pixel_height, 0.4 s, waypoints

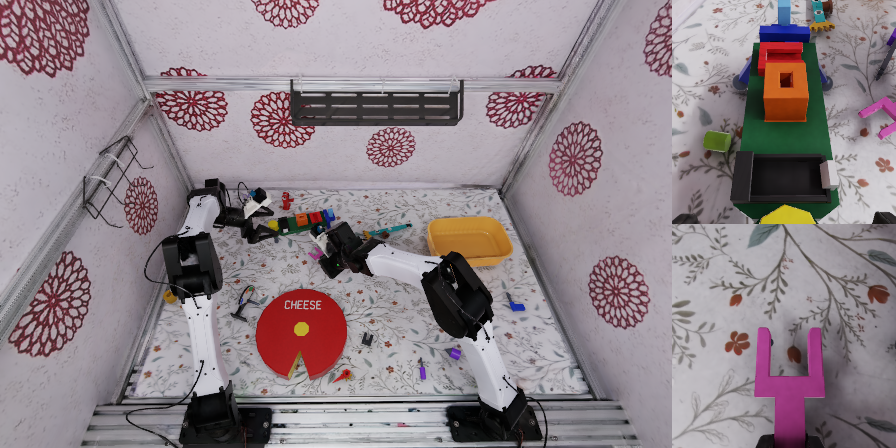R -26 844 552, -44 78 44, 71 0 71, 13. L -196 787 653, 84 50 22, 27 -3 -96, 81. Camera 885, 0 77 64, 100 0 0

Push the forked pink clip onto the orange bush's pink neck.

R327261039500500499487 L278225085501498500501
